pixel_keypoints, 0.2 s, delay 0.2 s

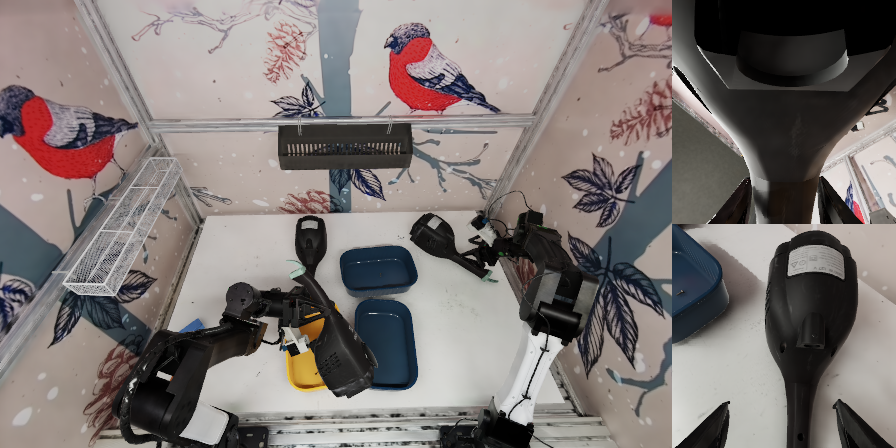R 428 80 983, -59 10 80, 62 -59 52, 72. L -20 190 689, 99 4 -13, 13 -7 99, 44. Camera 896, 0 -67 -74

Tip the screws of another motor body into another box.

R670535500625552497638523502 L441617503492621475491623539
